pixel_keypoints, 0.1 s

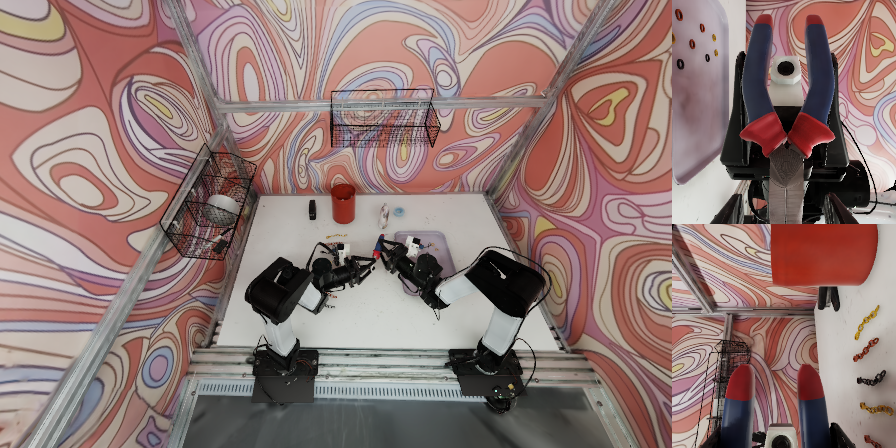R 157 78 879, -65 -56 51, 6 64 77, 54. L 120 136 836, 94 -29 21, -3 -65 -76, 45. Camera 880, -4 -63 -78

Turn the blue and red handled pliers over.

R571566500545525505544540496 L503575500536551508535563495
